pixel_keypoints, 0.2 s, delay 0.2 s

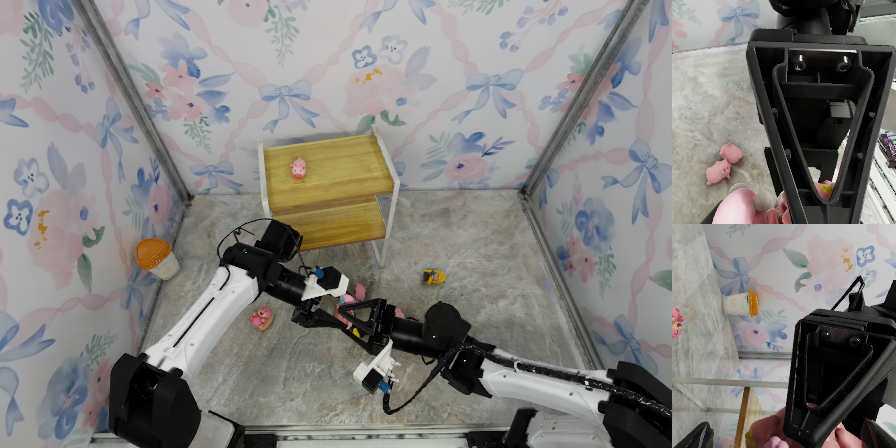R 21 189 699, -96 -18 22, -7 -61 -79, 79. L 16 170 700, 88 43 18, -26 77 -58, 57. Camera 907, -2 -61 -79

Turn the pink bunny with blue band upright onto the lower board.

R570662491509652482508624493 L453593500503655502513605497
